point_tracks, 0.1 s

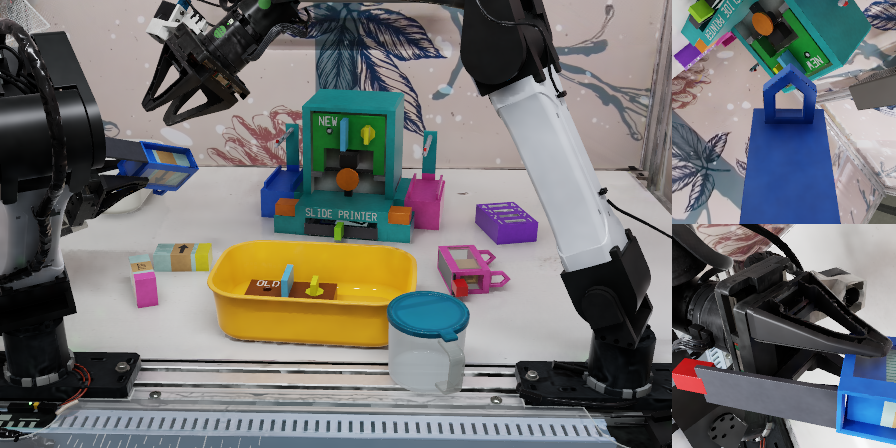R -204 -137 920, -75 65 12, 39 29 88, 41. L -256 -66 977, 77 -14 62, -43 -83 35, 34. Camera 467, 0 -93 -37
0: (238.1, 38.9, 0.906)
1: (148.2, 96.7, 0.893)
2: (178.1, 118.3, 0.947)
10: (35.5, 182.1, 0.903)
11: (124.8, 154.6, 0.987)
12: (139.5, 189.2, 0.968)

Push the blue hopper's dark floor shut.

0: (231.5, 39.9, 0.898)
1: (143.0, 101.0, 0.875)
2: (159.1, 108.6, 0.935)
10: (36.1, 179.2, 0.903)
11: (126.8, 156.8, 0.985)
12: (137.7, 182.7, 0.971)
